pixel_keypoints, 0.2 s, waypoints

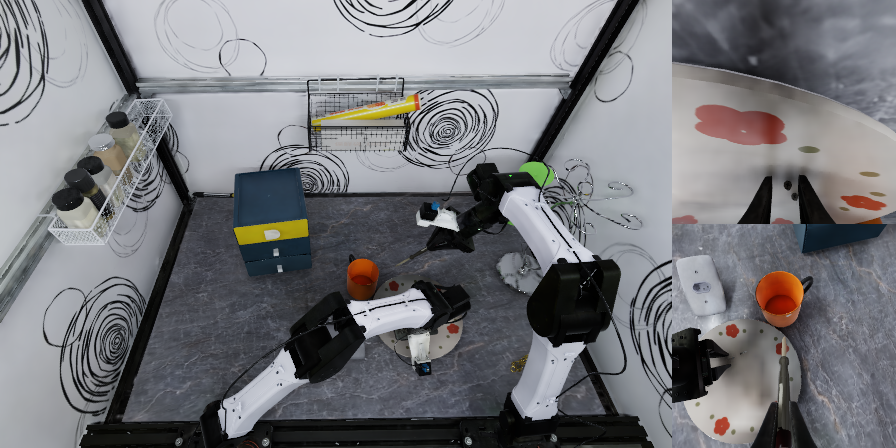R 235 51 844, -60 49 63, 6 -76 65, 9. L 182 270 908, -7 39 92, -99 11 -12, 21. Camera 886, 1 -64 -77

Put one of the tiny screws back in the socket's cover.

R637495499596537503595526496 L582646499563657499576654498
